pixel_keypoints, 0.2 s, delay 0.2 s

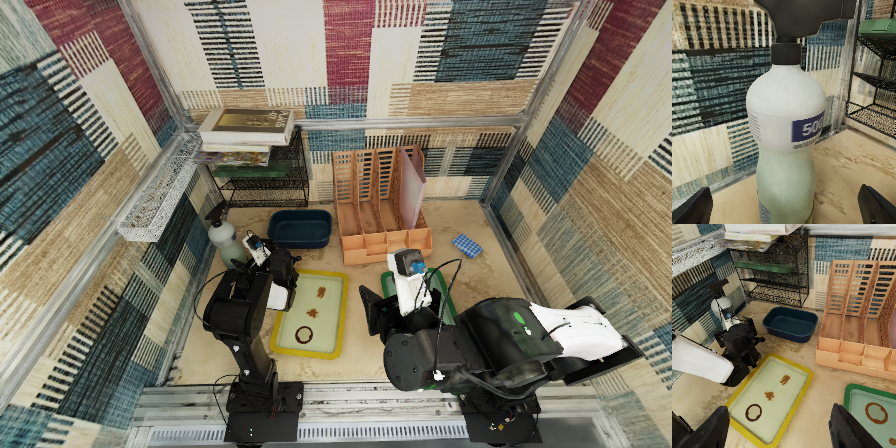R 80 108 500, -41 -40 82, 91 -26 33, 65. L -285 86 893, -82 -40 41, 57 -62 54, 91. Camera 882, -3 -66 -75

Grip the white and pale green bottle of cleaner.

R591665500523605498566579502 L433564521421517515392555515
